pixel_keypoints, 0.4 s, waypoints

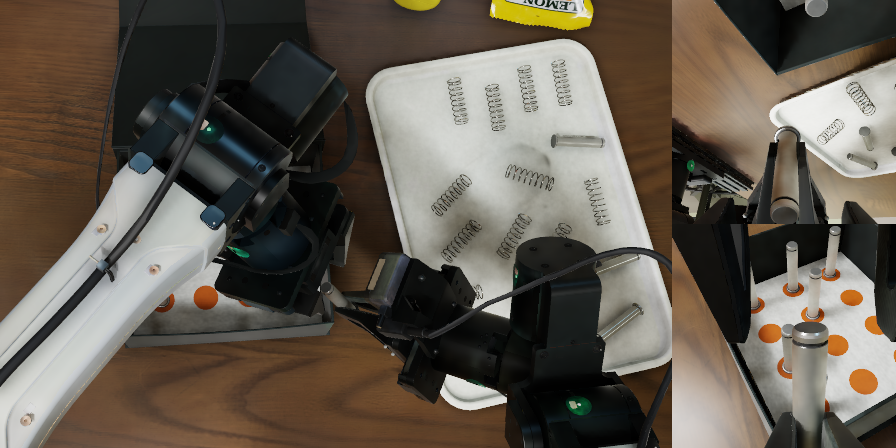R 14 71 746, -85 -22 48, 39 -88 28, 10. L -11 47 710, 36 43 83, 38 -88 29, 39. Camera 872, 11 -24 -96

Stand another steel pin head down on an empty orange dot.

R645684501511640502520608498 L428500516504542514475645512
